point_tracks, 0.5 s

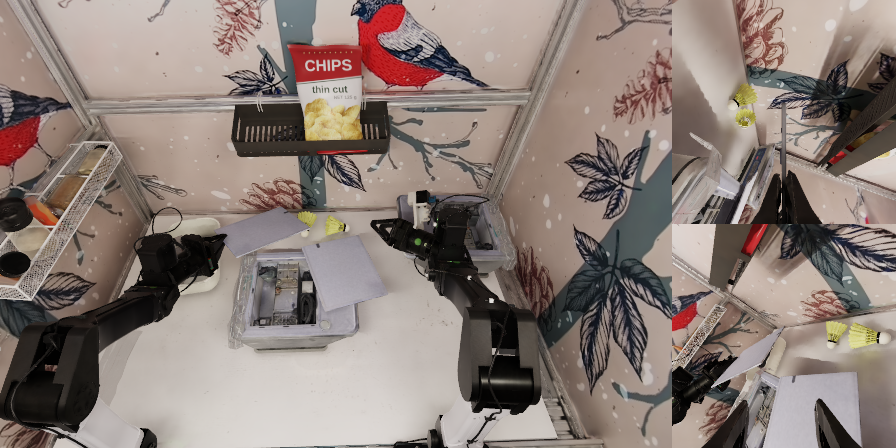R 107 6 874, -78 -34 53, 51 17 85, 45. L -289 38 915, 46 -46 76, -8 -87 -48, 4. Camera 900, -1 -67 -74
0: (425.0, 244.8, 0.811)
1: (374.5, 224.1, 0.847)
2: (385.4, 228.4, 0.902)
10: (185.3, 264.8, 0.824)
11: (221.0, 234.9, 0.909)
12: (223.2, 242.9, 0.921)

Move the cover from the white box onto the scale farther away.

0: (413.0, 254.1, 0.810)
1: (360.2, 237.1, 0.821)
2: (366.1, 242.5, 0.882)
10: (201.2, 246.5, 0.838)
11: (247.7, 222.9, 0.884)
12: (249.2, 229.1, 0.897)
